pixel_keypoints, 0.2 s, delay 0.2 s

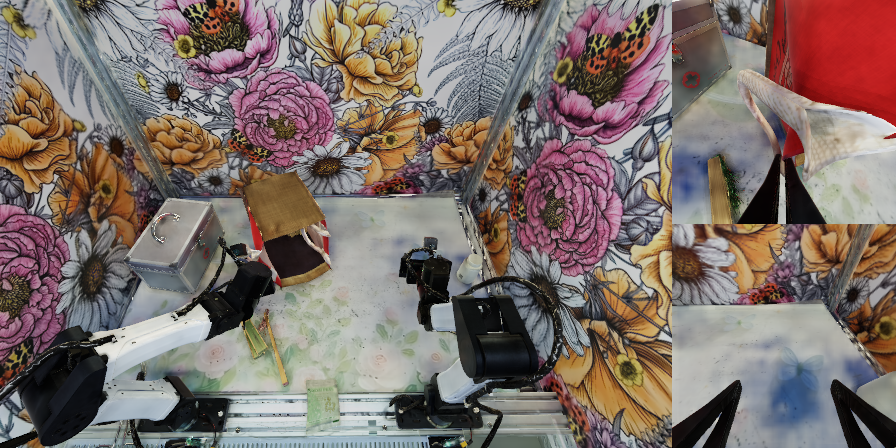R 259 102 932, 11 -48 87, 99 5 -10, 93. L -212 134 854, -2 -28 96, 96 -28 -7, 5. Camera 878, 0 -65 -76

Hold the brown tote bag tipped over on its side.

R591588500 L413604500427570500422573500
